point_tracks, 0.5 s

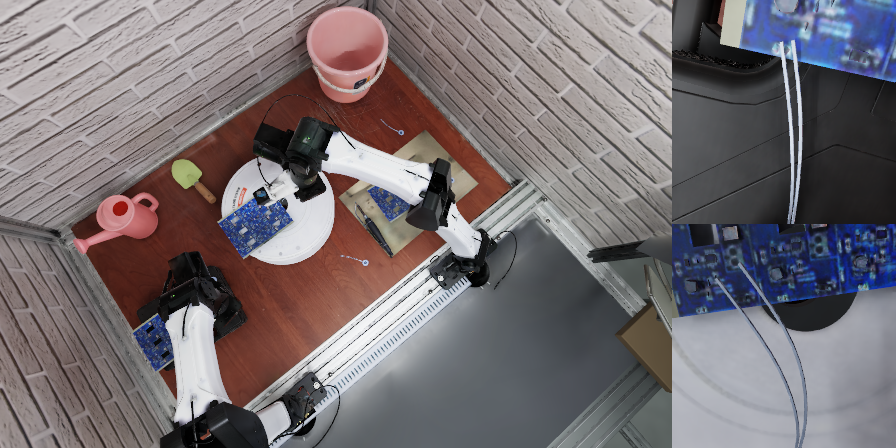R -86 -85 790, -16 25 95, -49 -86 14, 16. L -277 203 815, -6 28 96, -77 -62 14, 24. Camera 918, 0 -22 -98
0: (304.5, 169.4, 0.676)
1: (304.6, 195.8, 0.788)
2: (297.6, 183.5, 0.793)
10: (211.9, 301.6, 0.700)
11: (220.5, 298.4, 0.818)
12: (233.0, 309.8, 0.812)

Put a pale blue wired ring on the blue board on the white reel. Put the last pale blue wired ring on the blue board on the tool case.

0: (304.6, 167.1, 0.691)
1: (305.6, 193.2, 0.803)
2: (300.2, 182.5, 0.808)
10: (206.8, 301.8, 0.673)
11: (216.5, 298.4, 0.791)
12: (229.2, 309.9, 0.785)
